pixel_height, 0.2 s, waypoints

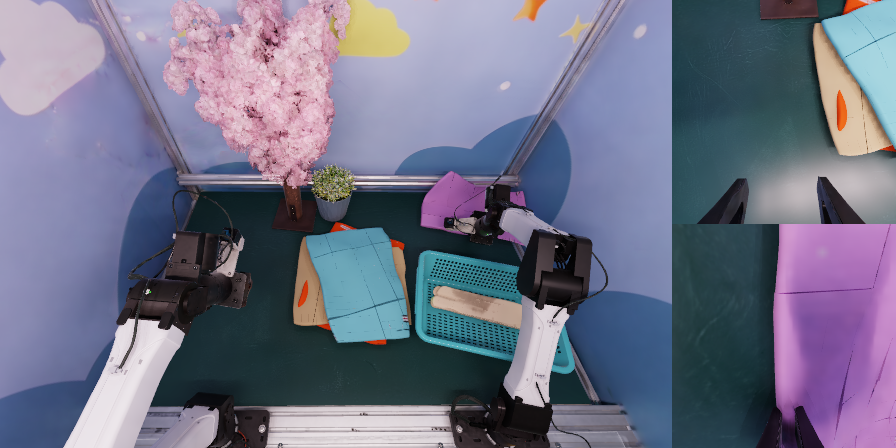R 476 773 599, 9 89 44, 20 -45 87, 11. L -211 581 303, 9 83 55, 99 0 -16, 51. Camera 793, 1 77 63, 100 -1 0

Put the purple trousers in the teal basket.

R475230048501500499489 L237283212500500500501
